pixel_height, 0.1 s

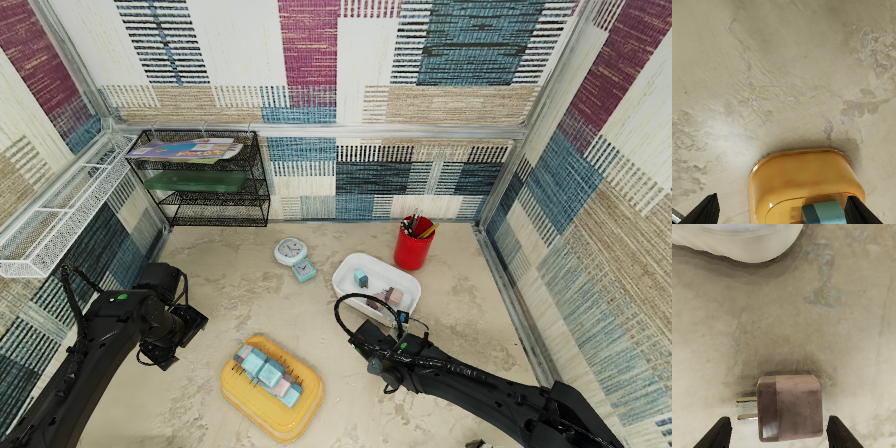R 143 781 279, 14 90 40, 95 -2 -30, 55. L -325 689 285, 0 98 19, 53 -16 83, 74. Camera 840, 1 73 69, 100 -1 0

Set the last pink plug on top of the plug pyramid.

R391361059500500500504 L187342152500500500501
